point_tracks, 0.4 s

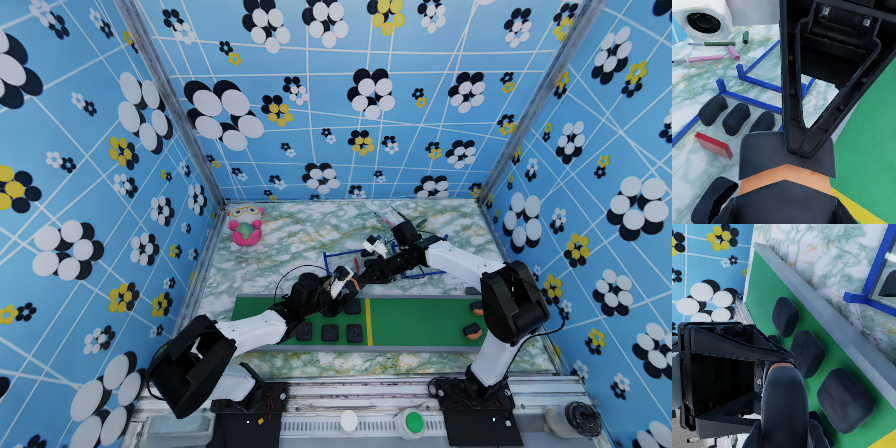R 84 169 830, -85 46 24, 42 33 85, 24. L 39 194 832, 76 -16 63, 57 62 -53, 52. Camera 893, -1 -63 -77
0: (399.8, 262.9, 0.800)
1: (361.3, 278.6, 0.811)
2: (366.1, 280.8, 0.848)
10: (317.2, 301.0, 0.756)
11: (356.1, 296.9, 0.812)
12: (341.9, 279.1, 0.851)

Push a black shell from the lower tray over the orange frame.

0: (400.0, 262.4, 0.801)
1: (362.3, 278.6, 0.816)
2: (365.7, 280.3, 0.843)
10: (319.5, 302.3, 0.768)
11: (358.1, 292.7, 0.817)
12: (346.5, 278.7, 0.849)
